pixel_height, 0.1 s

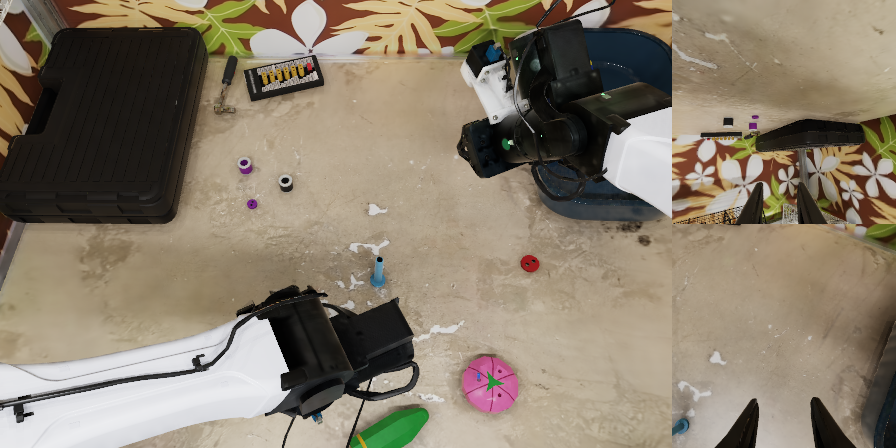R 168 556 415, -25 82 51, 92 3 40, 38. L -108 583 208, -37 68 64, -88 -4 -47, 24. Camera 703, -3 88 48, 100 4 0

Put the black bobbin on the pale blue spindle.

R454147155505490503499 L265307106502500496501
